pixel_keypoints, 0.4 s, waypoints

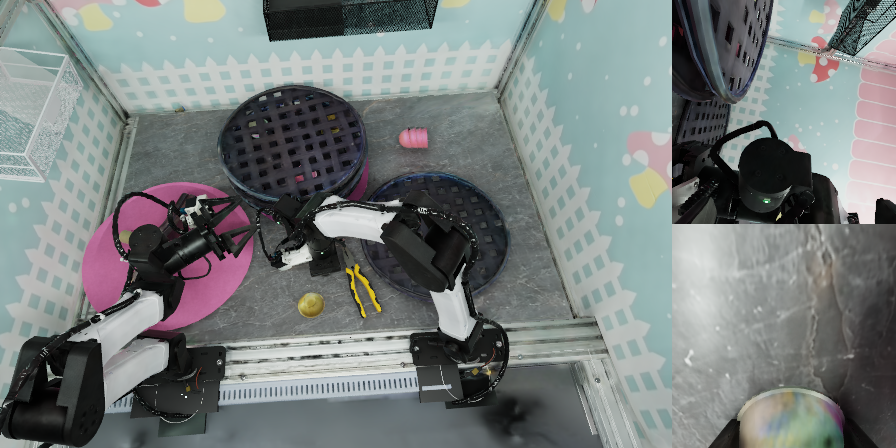R -31 94 950, 3 46 89, -21 -87 45, 58. L -191 -17 806, 81 -52 25, -13 -59 -79, 91. Camera 899, -2 -46 -89

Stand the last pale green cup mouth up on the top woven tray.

R482515457489567464484530460 L357532502399457500417509505
